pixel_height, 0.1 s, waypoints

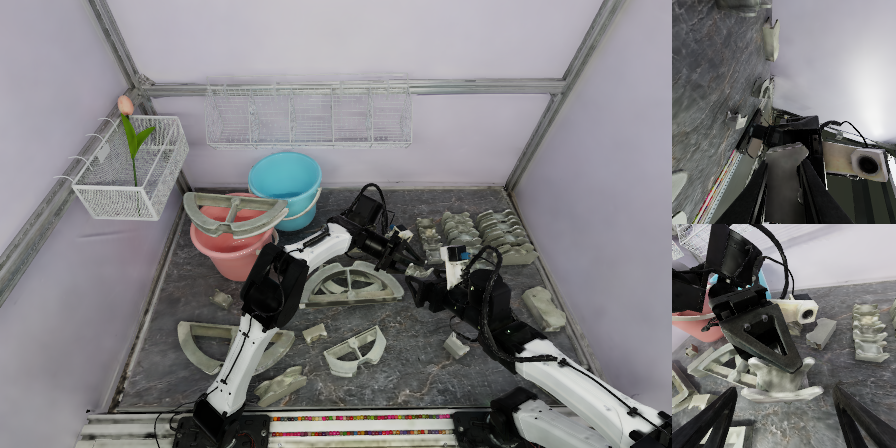R 211 703 418, -50 39 78, 86 32 39, 90. L 198 710 450, 87 18 -46, 27 -95 14, 31. Camera 864, 0 77 64, 100 0 0

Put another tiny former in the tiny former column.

R421275161501501502482 L416267155500500500469
